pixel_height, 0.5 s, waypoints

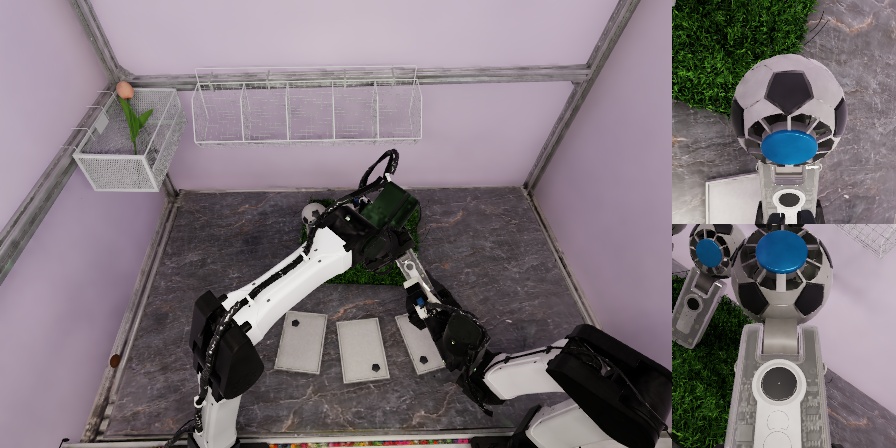R 180 733 444, -27 5 96, 82 -52 25, 46. L 117 645 472, 36 80 49, 82 -51 24, 6. Camera 878, -1 77 64, 100 1 0

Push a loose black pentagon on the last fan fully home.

R419281145500500500455 L392241218501501499499
